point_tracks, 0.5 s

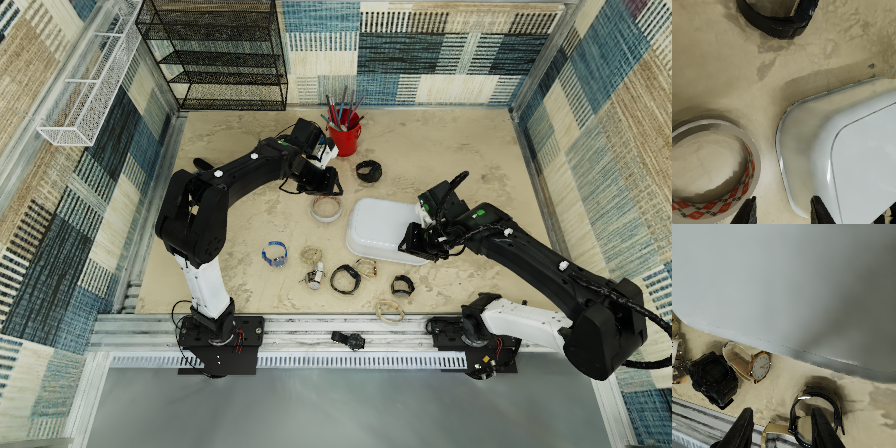R 174 61 860, -38 28 88, 91 26 31, 34. L -5 -85 938, 55 29 78, 80 8 -59, 30. Camera 892, 0 -47 -88
0: (439.8, 237.0, 0.755)
1: (398.6, 246.8, 0.852)
2: (417.5, 252.0, 0.869)
10: (306.0, 173.5, 0.844)
11: (341.9, 192.0, 0.923)
12: (326.6, 191.4, 0.953)

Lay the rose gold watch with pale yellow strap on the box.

0: (393.7, 242.6, 0.743)
1: (373.5, 251.4, 0.859)
2: (395.6, 256.0, 0.857)
10: (307.7, 165.1, 0.868)
11: (334.0, 194.7, 0.950)
12: (320.4, 189.0, 0.978)
